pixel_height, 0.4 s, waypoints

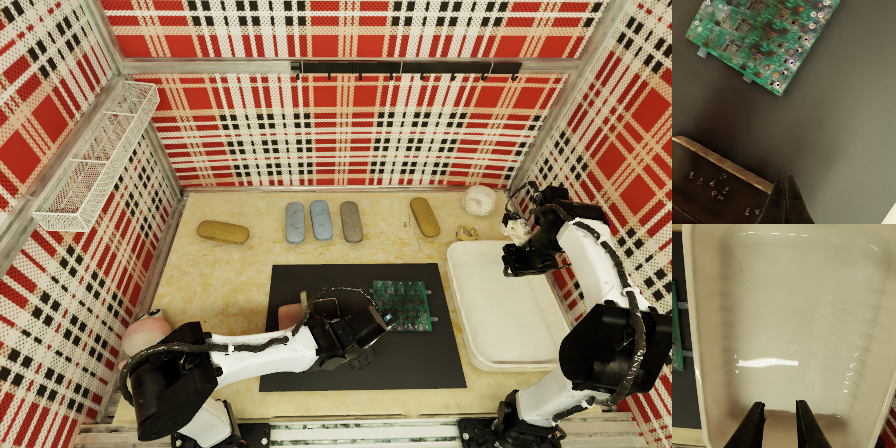R 430 720 452, -2 99 16, 99 0 12, 19. L 66 819 319, 32 86 41, 52 20 -83, 1. Camera 895, 1 77 64, 100 -1 0

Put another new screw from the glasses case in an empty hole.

R512271174500500500501 L383336097526470461499
